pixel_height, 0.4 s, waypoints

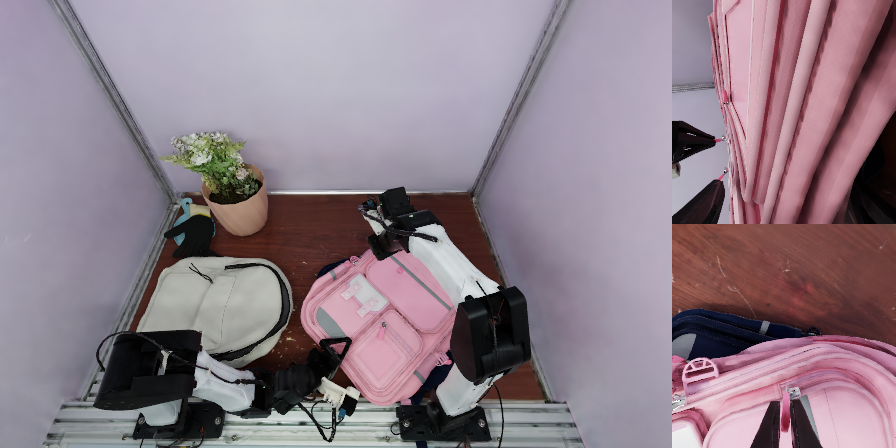R 115 706 511, -13 88 45, 88 -10 47, 5. L 1 800 259, 69 36 63, -30 93 -22, 84. Camera 876, -1 77 64, 100 1 0

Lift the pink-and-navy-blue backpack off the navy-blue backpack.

R375254163493499506495 L343350088501499494501
